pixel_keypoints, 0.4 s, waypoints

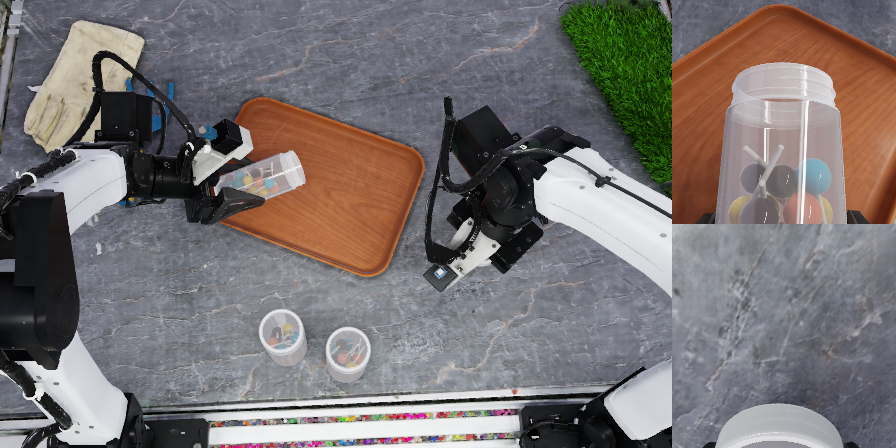R 201 29 852, 0 36 93, -67 -69 27, 56. L -119 -58 872, 84 2 54, 25 87 -42, 55. Camera 864, 1 -35 -94

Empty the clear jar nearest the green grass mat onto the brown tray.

R662490527650550531632525517 L338418494420450515416420494
